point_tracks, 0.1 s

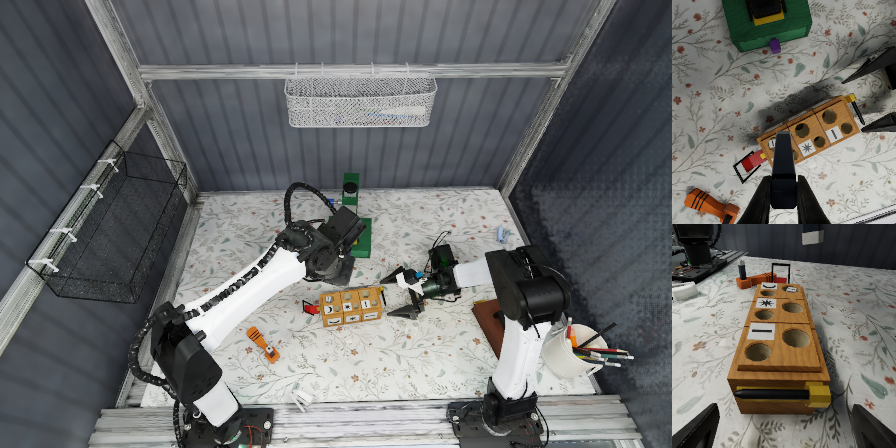R 144 203 905, -96 26 14, -13 -80 58, 92. L -5 114 773, 13 30 94, 95 24 -21, 17. Camera 880, -1 -63 -77
0: (431.1, 287.3, 0.888)
1: (392.6, 316.7, 0.872)
2: (383.7, 278.9, 0.938)
10: (325.9, 262.6, 0.660)
11: (341.4, 274.2, 0.769)
12: (326.7, 270.1, 0.777)

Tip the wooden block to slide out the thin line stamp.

0: (427.3, 288.4, 0.894)
1: (390.0, 318.6, 0.872)
2: (380.1, 281.8, 0.942)
10: (325.8, 262.7, 0.659)
11: (338.0, 273.3, 0.771)
12: (330.0, 271.0, 0.775)
